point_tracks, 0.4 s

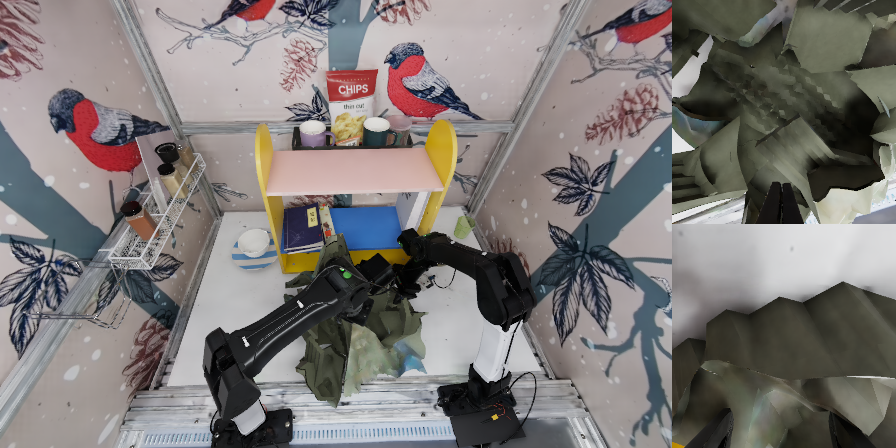R 191 232 915, -42 74 53, 21 65 -73, 60. L 32 224 706, 1 45 89, 91 37 -20, 0. Camera 890, 0 -67 -74
0: (413.1, 269.9, 0.851)
1: (388.6, 283.3, 0.945)
2: (397.3, 303.2, 0.886)
10: (349.6, 301.0, 0.599)
11: (351.7, 312.0, 0.704)
12: (344.6, 308.6, 0.708)

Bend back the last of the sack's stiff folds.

0: (413.3, 274.7, 0.865)
1: (391.8, 289.3, 0.959)
2: (400.9, 308.9, 0.897)
10: (351.5, 309.4, 0.649)
11: (353.2, 321.5, 0.750)
12: (346.6, 318.3, 0.754)
